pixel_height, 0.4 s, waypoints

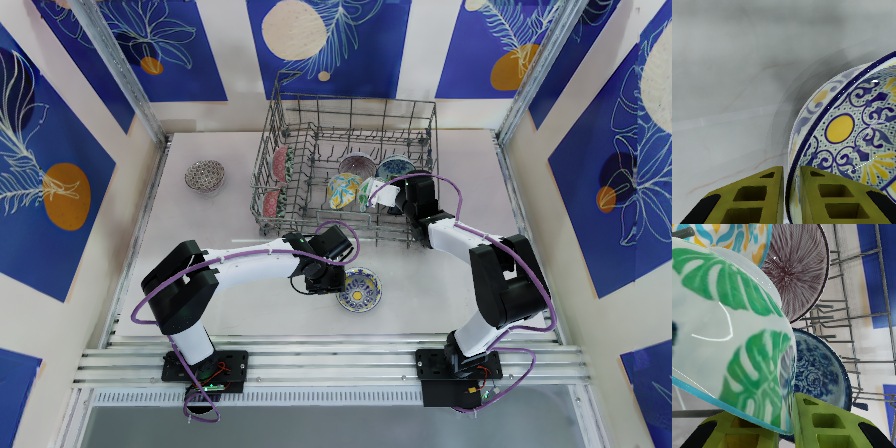R 141 815 607, -27 46 84, 24 -82 52, 5. L -8 907 339, 34 94 0, 94 -34 -1, 6. Camera 960, -1 86 51, 100 1 0

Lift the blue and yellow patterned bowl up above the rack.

R388183140494502480495 L337289053500500500494
